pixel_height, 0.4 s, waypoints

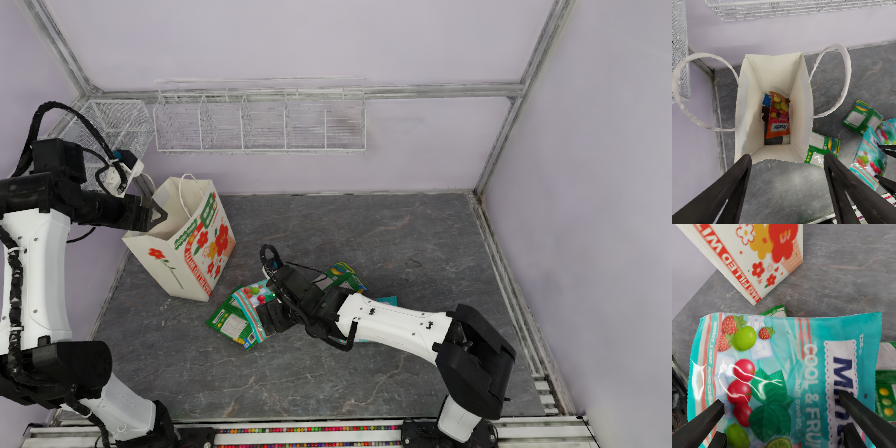R -137 741 367, -53 74 42, 77 20 61, 87. L -404 545 481, 19 79 58, 97 -7 -22, 74. Camera 881, 0 77 64, 100 0 0

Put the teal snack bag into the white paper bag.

R265280257569452513493 L162207402534506486501
